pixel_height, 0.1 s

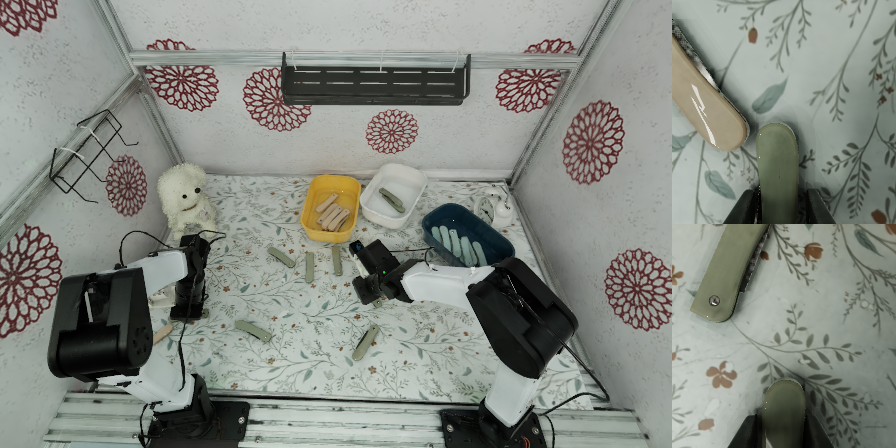R 70 778 422, -25 87 42, 87 0 50, 30. L -386 778 344, -35 93 -5, -14 0 99, 29. Camera 792, -1 77 63, 100 1 0

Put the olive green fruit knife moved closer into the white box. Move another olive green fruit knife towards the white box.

R366286013500501499494 L189314013500500499495
